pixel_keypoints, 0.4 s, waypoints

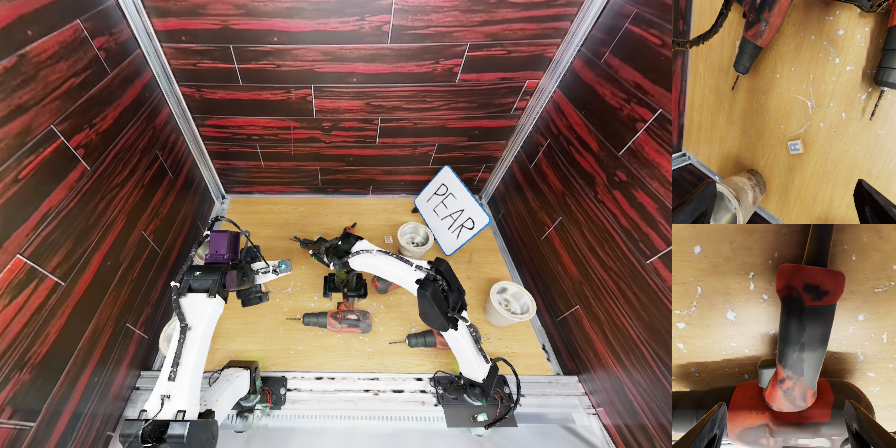R 28 229 873, 1 71 71, 100 1 -3, 81. L -197 137 762, 23 13 96, 22 96 -19, 92. Camera 897, -1 -63 -78

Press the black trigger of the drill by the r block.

R544553403517579425554582437 L403579500431609499424543501
